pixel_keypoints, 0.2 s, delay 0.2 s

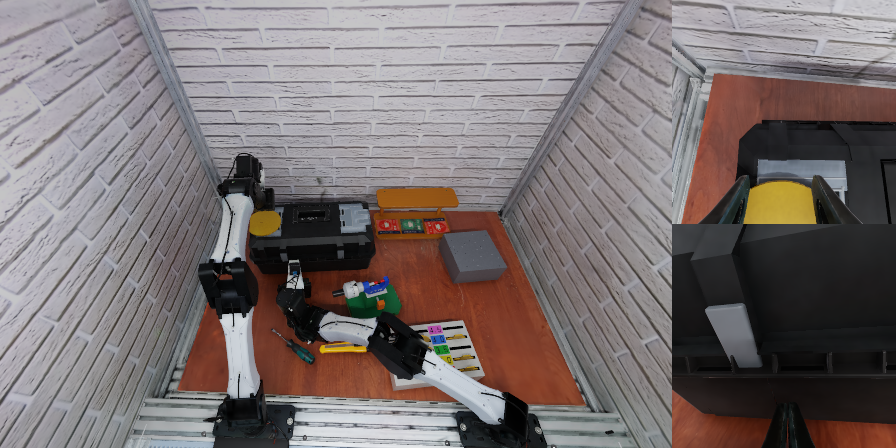R -142 160 961, -17 -64 75, 98 -5 18, 0. L -242 -69 956, -2 7 100, 100 -5 2, 44. Camera 894, -2 -65 -76

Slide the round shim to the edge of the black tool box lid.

R460610510455568510461567510 L420465520440476517419477517
